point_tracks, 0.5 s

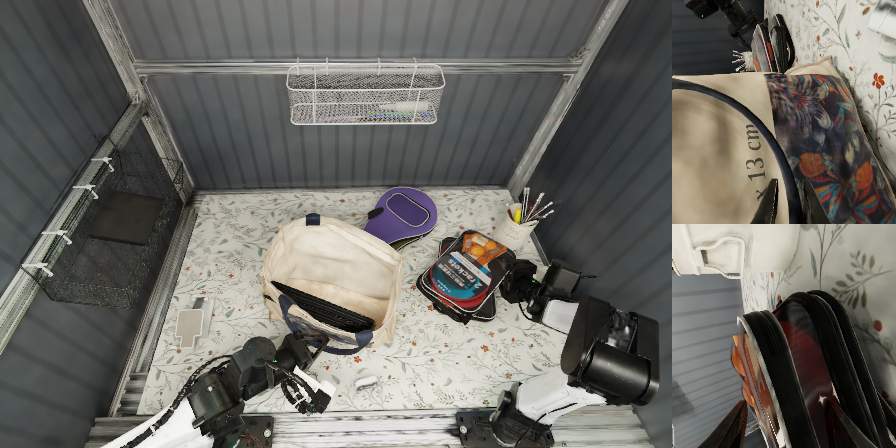R 457 124 946, -18 -34 93, 8 93 35, 55. L -31 257 747, 76 -21 62, -33 69 64, 15. Camera 893, -1 -63 -78
0: (532.3, 291.6, 0.835)
1: (502.8, 256.8, 0.932)
2: (500.4, 281.0, 0.959)
10: (274.1, 368.0, 0.673)
11: (319.5, 345.9, 0.758)
12: (324.4, 338.2, 0.736)

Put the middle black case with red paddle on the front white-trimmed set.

0: (553.4, 294.1, 0.768)
1: (510.8, 260.4, 0.865)
2: (514.0, 285.1, 0.891)
10: (274.1, 368.1, 0.672)
11: (320.5, 344.3, 0.753)
12: (323.3, 339.9, 0.741)
